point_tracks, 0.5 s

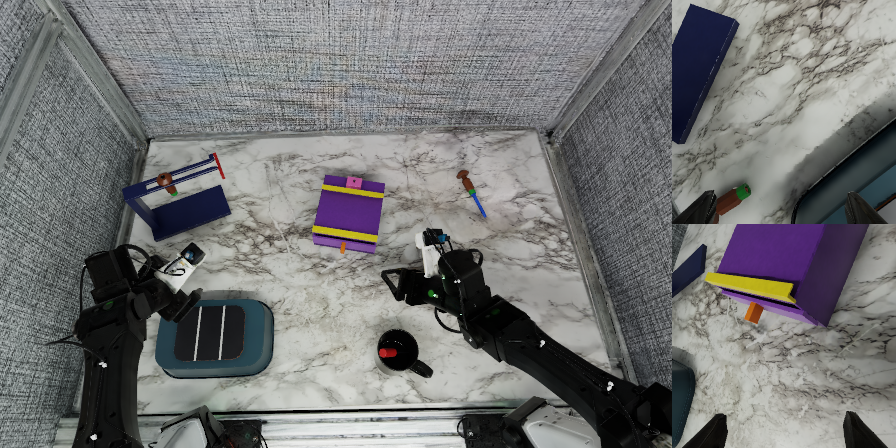R 132 107 846, -59 -20 78, 79 3 61, 66. L -316 116 826, 15 -13 98, 74 68 -2, 75. Camera 914, 0 -44 -90
0: (443.9, 293.7, 0.753)
1: (383.6, 275.6, 0.820)
2: (412.0, 273.5, 0.873)
10: (147.9, 298.0, 0.708)
11: (200.0, 295.8, 0.825)
12: (166.3, 264.4, 0.827)

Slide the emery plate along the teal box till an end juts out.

0: (416.5, 289.9, 0.760)
1: (354.6, 282.6, 0.809)
2: (374.8, 283.3, 0.865)
10: (137.5, 302.9, 0.689)
11: (187.2, 314.5, 0.801)
12: (166.2, 276.2, 0.814)
